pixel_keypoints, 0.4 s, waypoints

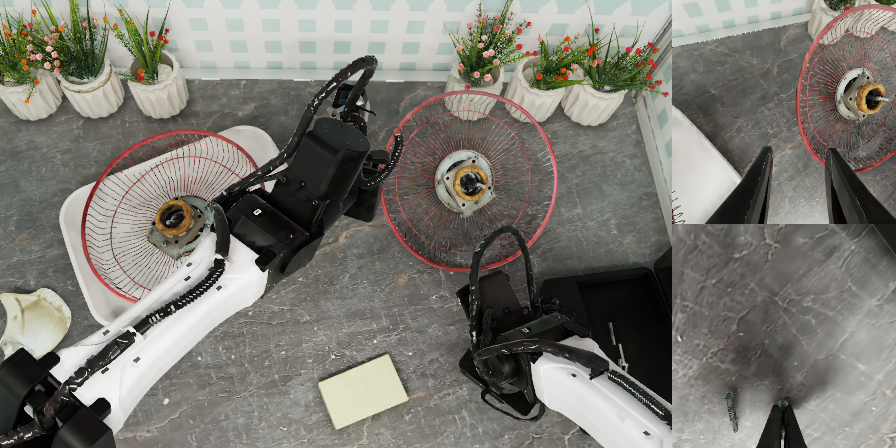R 221 212 848, 10 33 94, 77 57 -28, 3. L 29 -77 776, 35 -39 85, 93 29 -24, 32. Camera 867, 2 -43 -90

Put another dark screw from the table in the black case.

R682696442659704450671716452 L489458500544419499502400500
